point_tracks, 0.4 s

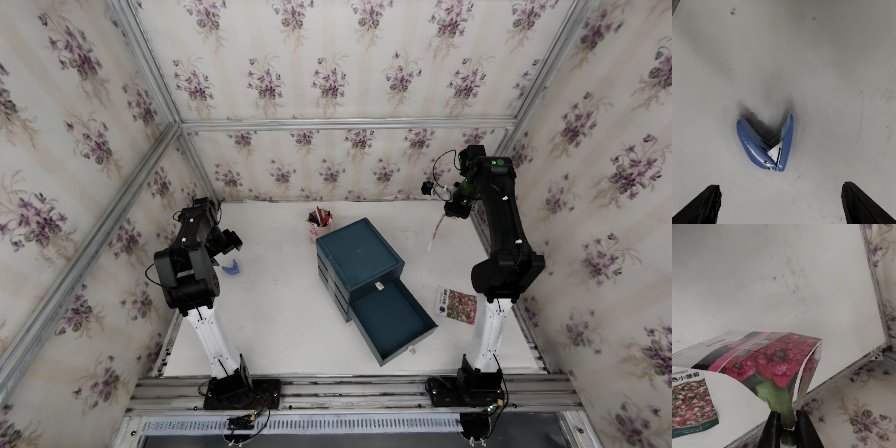R 356 -37 868, -2 38 93, 42 -84 35, 8. L -380 111 965, 2 55 83, 76 -55 35, 74. Camera 889, 0 -65 -76
0: (466.9, 193.8, 0.757)
1: (448.1, 215.8, 0.863)
2: (450.6, 208.4, 0.873)
10: (214.2, 238.4, 0.865)
11: (239.3, 248.1, 0.981)
12: (215.1, 264.0, 0.949)

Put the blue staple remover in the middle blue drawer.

0: (464.9, 193.0, 0.780)
1: (447.1, 213.2, 0.888)
2: (448.6, 208.0, 0.895)
10: (213.0, 239.1, 0.865)
11: (236.8, 249.1, 0.983)
12: (212.4, 265.2, 0.945)
